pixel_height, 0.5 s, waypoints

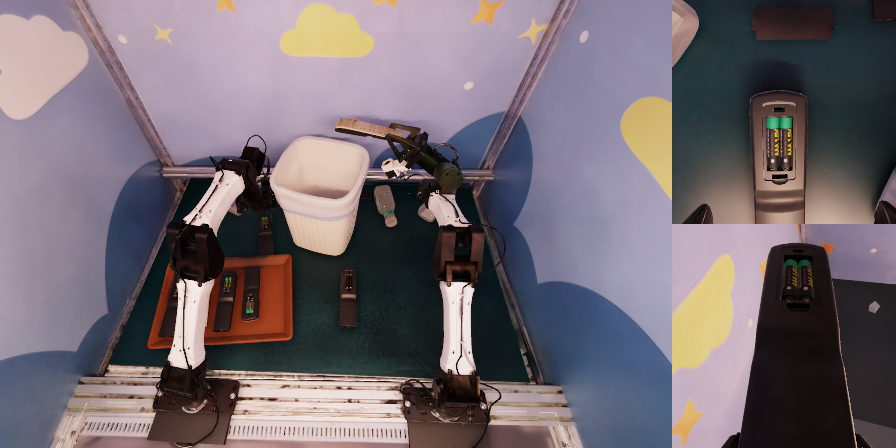R 144 507 692, -82 -49 29, -28 -10 -95, 48. L -258 781 670, 0 96 30, 99 -5 15, 75. Camera 895, -1 79 61, 100 1 0

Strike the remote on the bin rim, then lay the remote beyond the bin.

R393133388500500500456 L260215091492501505501
